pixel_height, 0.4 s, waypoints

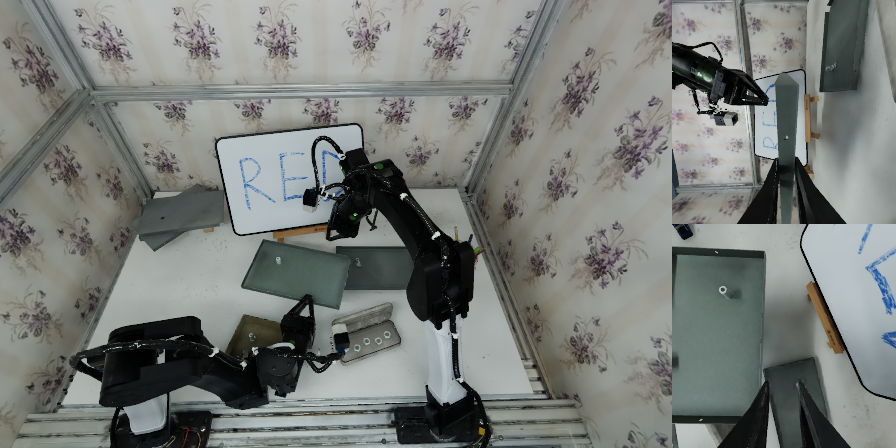R -11 667 545, -48 87 10, 19 -1 98, 26. L -63 717 377, 23 1 97, -2 100 -1, 12. Camera 863, 0 76 65, 100 0 0

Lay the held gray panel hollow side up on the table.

R315233204499505499501 L308301146500500500488
